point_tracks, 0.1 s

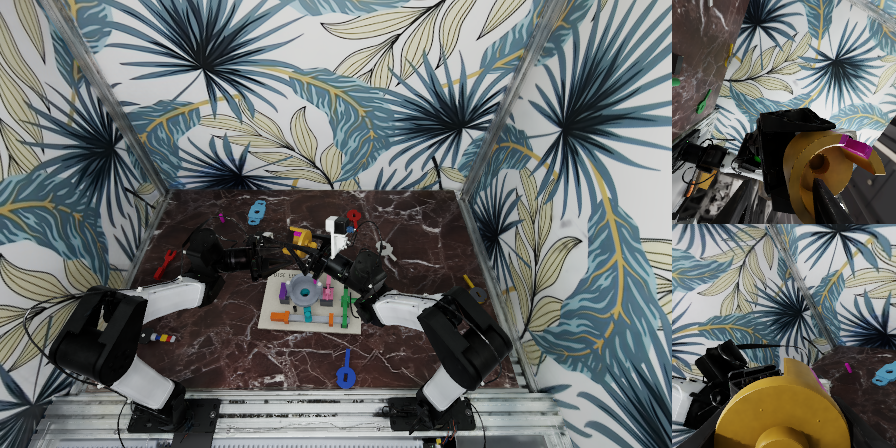R -90 44 759, -85 -51 14, 34 -32 88, 67. L -120 76 777, 99 -9 7, -5 -90 -43, 42. Camera 890, 1 -62 -79
0: (341.4, 268.7, 0.742)
1: (290.1, 249.7, 0.721)
2: (306.3, 235.9, 0.798)
10: (237.5, 259.5, 0.769)
11: (285.7, 243.7, 0.764)
12: (288.7, 265.6, 0.790)

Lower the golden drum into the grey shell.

0: (341.3, 268.8, 0.742)
1: (291.3, 248.7, 0.726)
2: (305.2, 236.8, 0.793)
10: (240.7, 258.0, 0.768)
11: (288.4, 240.6, 0.762)
12: (292.0, 262.5, 0.790)
